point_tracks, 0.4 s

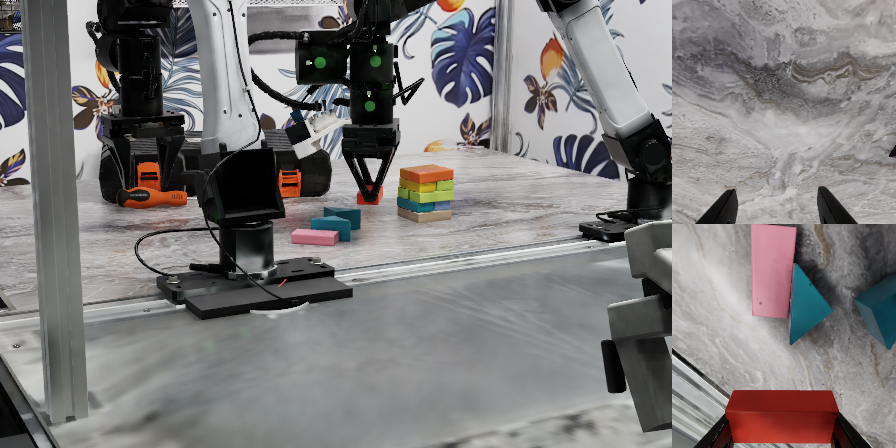R 49 -49 1442, 1 98 22, 15 -22 96, 59. L -264 -64 1487, 1 97 23, 89 -11 44, 52. Camera 360, 0 -97 -23
0: (371.6, 98.1, 1.416)
1: (368.5, 192.9, 1.404)
2: (375.5, 182.1, 1.480)
10: (141.3, 91.1, 1.460)
11: (170.5, 175.4, 1.503)
12: (120.2, 180.1, 1.471)

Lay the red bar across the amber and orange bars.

0: (410.9, 61.1, 1.524)
1: (418.5, 148.3, 1.519)
2: (399.0, 141.2, 1.582)
10: (141.4, 91.1, 1.459)
11: (170.5, 175.4, 1.503)
12: (120.2, 180.1, 1.471)
